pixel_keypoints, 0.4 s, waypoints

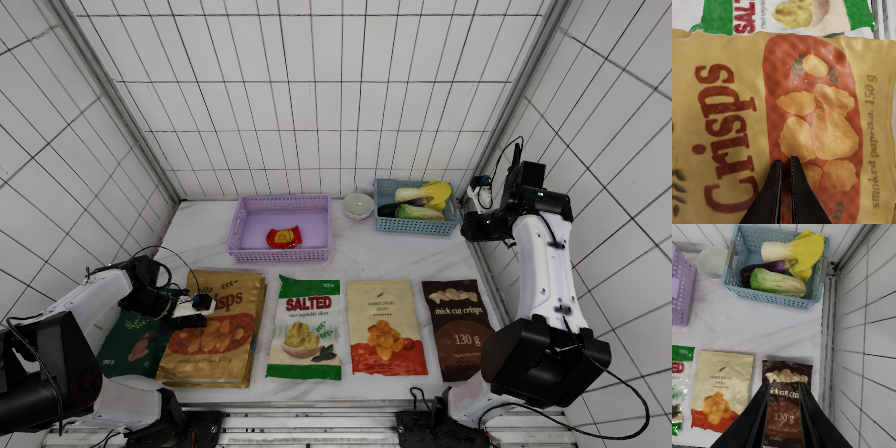R 337 17 697, -4 17 98, 100 -6 5, 32. L -354 257 731, 52 55 65, 2 76 -65, 6. Camera 801, 0 -65 -76

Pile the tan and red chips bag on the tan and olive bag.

R663497500625511500643509500 L324622500364657493369635507
